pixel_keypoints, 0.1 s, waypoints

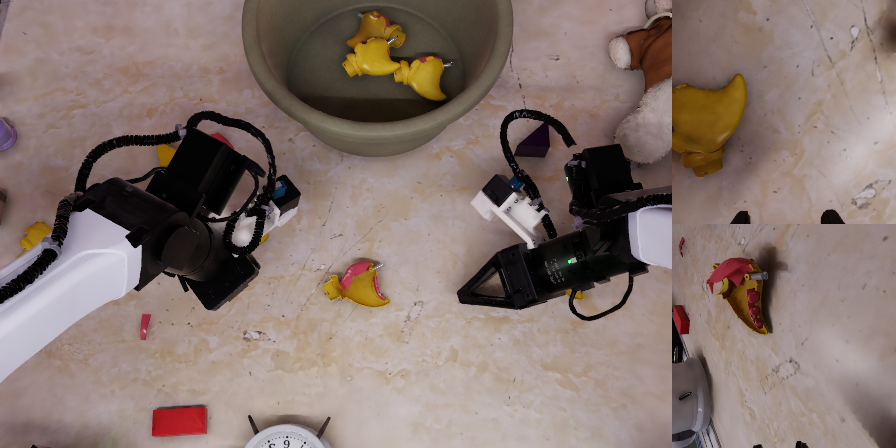R 157 80 829, -79 35 51, 55 0 84, 16. L -119 49 823, 19 20 96, 62 74 -28, 35. Camera 850, -4 -39 -92

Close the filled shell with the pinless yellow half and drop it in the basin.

R733554498629606502640602497 L339485525384569515351520518
